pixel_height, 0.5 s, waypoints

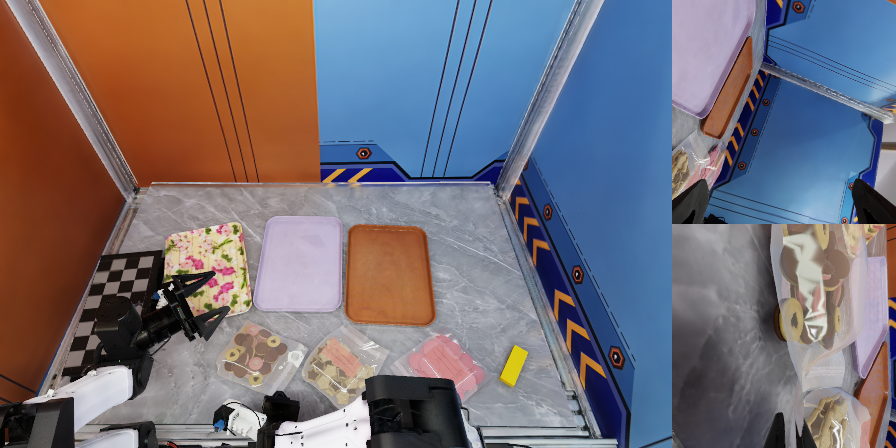R -120 835 240, -11 62 78, 20 -75 63, 7. L -253 714 412, 78 7 62, -16 -94 31, 94. Camera 881, 0 77 64, 100 1 0

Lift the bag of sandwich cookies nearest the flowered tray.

R279395061504498498493 L216294167500500500500
